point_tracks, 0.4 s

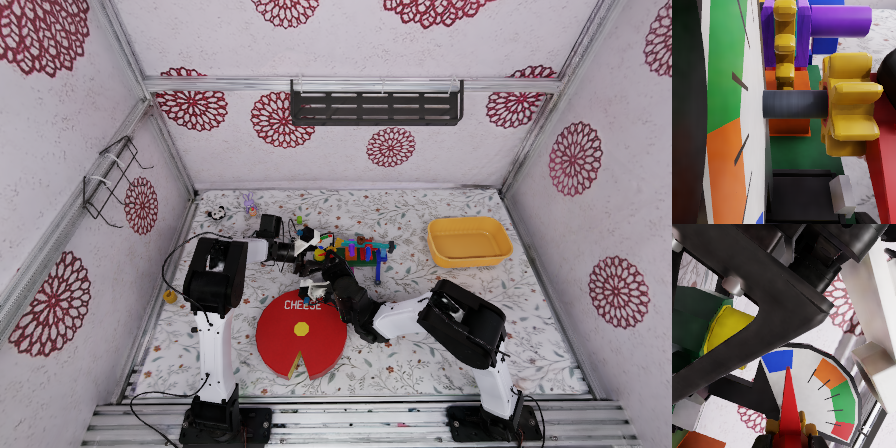R -10 87 905, -27 -67 69, -36 -59 -72, 17. L -33 99 977, 96 14 23, 3 78 -63, 60. Camera 885, 0 -64 -77
0: (344.6, 291.7, 0.822)
1: (334.6, 259.5, 0.918)
2: (329.6, 252.4, 0.892)
10: (284.2, 252.5, 0.949)
11: (325.1, 269.3, 0.952)
12: (324.7, 246.5, 1.002)

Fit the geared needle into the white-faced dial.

0: (344.4, 287.9, 0.828)
1: (333.8, 254.9, 0.919)
2: (330.8, 250.6, 0.904)
10: (284.7, 253.0, 0.948)
11: (325.5, 268.2, 0.953)
12: (325.4, 248.7, 0.996)
